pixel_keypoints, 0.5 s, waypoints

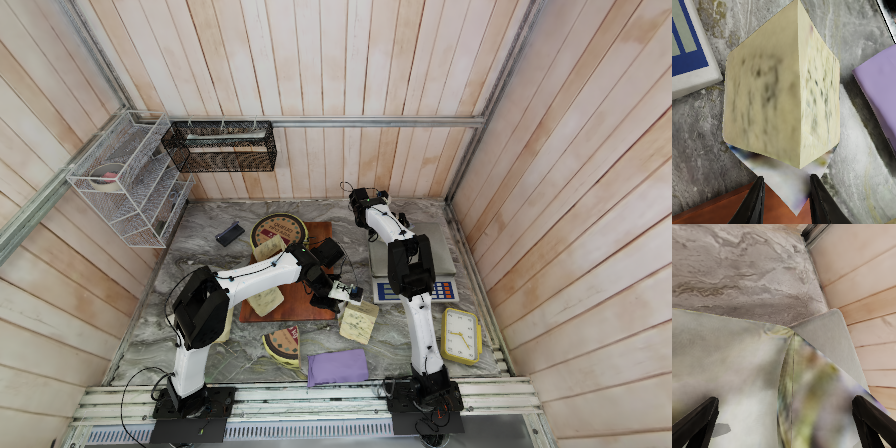R 212 9 1013, 68 13 72, 73 -11 -67, 94. L 8 244 843, 45 69 57, -34 72 -60, 35. Camera 890, 0 -63 -77

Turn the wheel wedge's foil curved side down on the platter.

R538488478545499477570494486 L484587499500631504504611497
